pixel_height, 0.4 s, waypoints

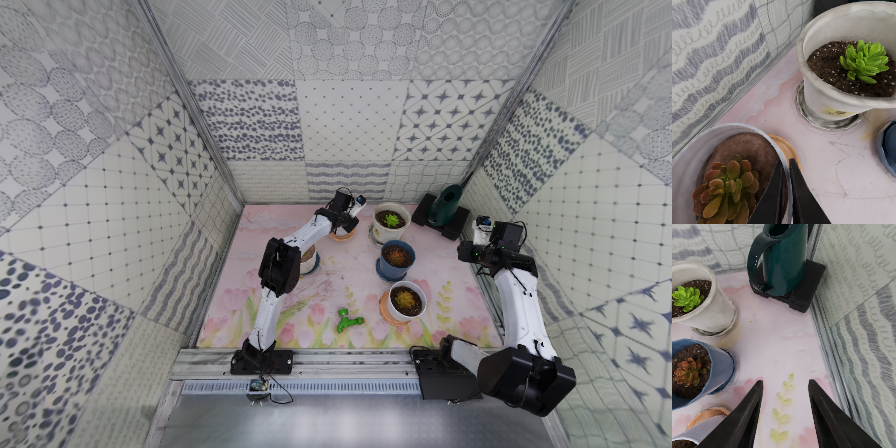R 451 654 404, 12 76 64, 98 -1 -18, 45. L 70 747 616, 44 72 54, 67 15 -73, 9. Camera 887, 0 78 62, 100 0 0

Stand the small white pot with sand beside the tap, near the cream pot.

R467250233500500500501 L361245169507492495491
